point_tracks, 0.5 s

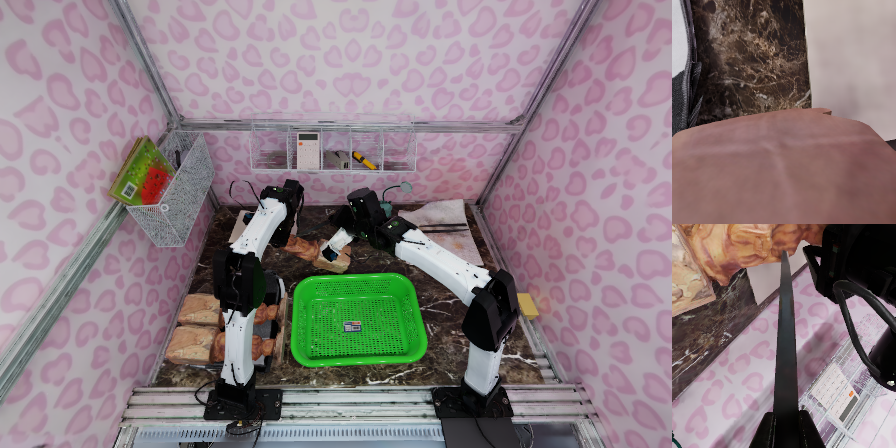R -6 -10 834, -55 -13 82, -65 -55 -52, 15. L -196 47 942, -29 45 84, 16 -85 50, 53. Camera 889, -1 -65 -76
0: (358.9, 226.1, 0.735)
1: (337.7, 223.7, 0.843)
2: (330.0, 217.2, 0.825)
10: (282.5, 221.7, 0.840)
11: (280.5, 228.5, 0.960)
12: (274.8, 247.7, 0.923)

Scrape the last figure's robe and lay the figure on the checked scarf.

0: (377.3, 231.9, 0.732)
1: (354.7, 229.4, 0.840)
2: (350.3, 225.5, 0.832)
10: (282.5, 221.7, 0.840)
11: (279.0, 233.6, 0.950)
12: (276.4, 242.3, 0.933)
